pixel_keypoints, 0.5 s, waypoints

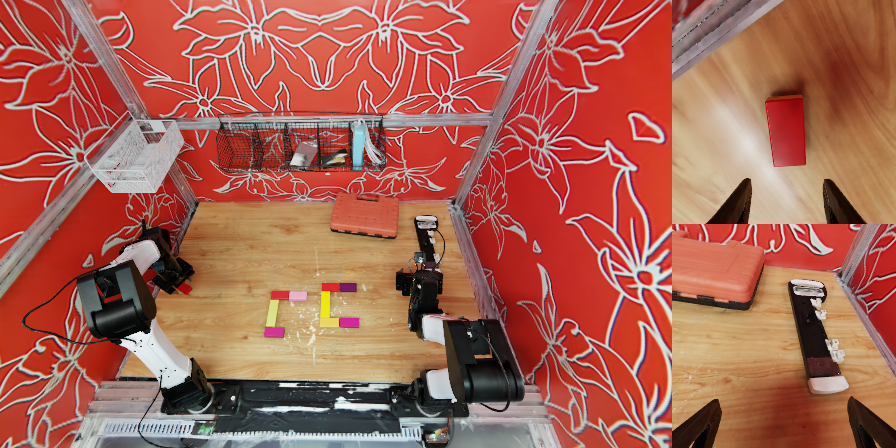R 267 157 921, 19 -40 90, 98 -1 -21, 93. L -517 206 946, -8 60 80, 53 -65 54, 50. Camera 899, -2 -64 -77

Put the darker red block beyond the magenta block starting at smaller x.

R584605500562571501601572499 L332563502355575506337602499
